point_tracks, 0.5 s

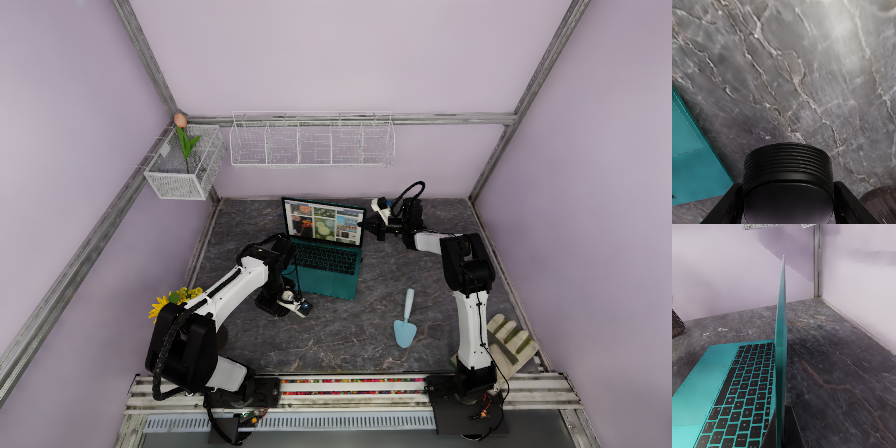R 89 0 983, -98 -5 20, 18 -68 71, 3. L -172 243 837, -1 64 76, -45 68 -58, 58. Camera 900, 0 -63 -78
0: (395.3, 225.7, 0.960)
1: (360.6, 226.2, 0.975)
2: (361.3, 221.9, 0.991)
10: (272.8, 285.2, 0.745)
11: (271.6, 315.2, 0.814)
12: (286.4, 293.4, 0.860)

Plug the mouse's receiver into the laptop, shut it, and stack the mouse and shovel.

0: (403.8, 225.9, 0.946)
1: (368.5, 226.8, 0.956)
2: (368.8, 222.7, 0.970)
10: (272.8, 285.2, 0.745)
11: (275.5, 309.4, 0.826)
12: (282.8, 298.7, 0.848)
